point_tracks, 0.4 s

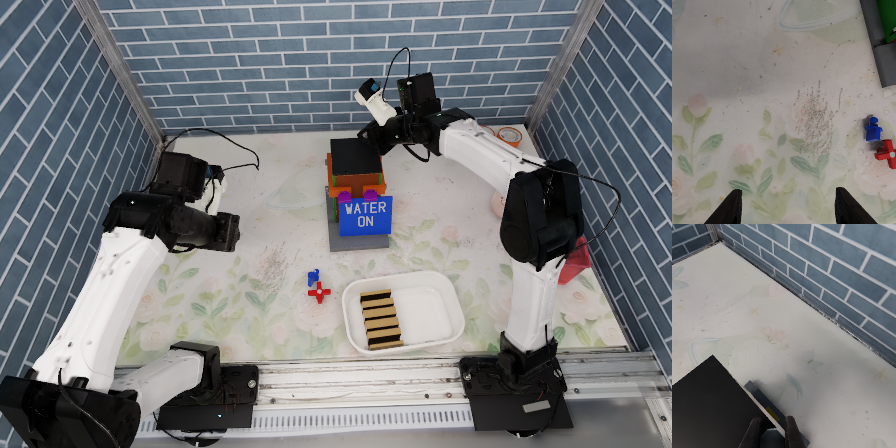R 67 -210 895, -60 -11 79, 66 -62 42, 13. L -226 19 749, 10 13 99, 99 11 -11, 60. Camera 836, -2 -57 -82
0: (402.7, 129.6, 0.800)
1: (360.1, 137.7, 0.888)
2: (369.1, 130.4, 0.902)
10: (191.9, 226.5, 0.630)
11: (240.3, 236.2, 0.744)
12: (201.2, 231.6, 0.753)

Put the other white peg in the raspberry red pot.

0: (405.2, 117.3, 0.773)
1: (362.8, 125.7, 0.864)
2: (368.4, 121.3, 0.872)
10: (191.9, 226.5, 0.630)
11: (240.3, 236.3, 0.744)
12: (201.2, 231.7, 0.753)
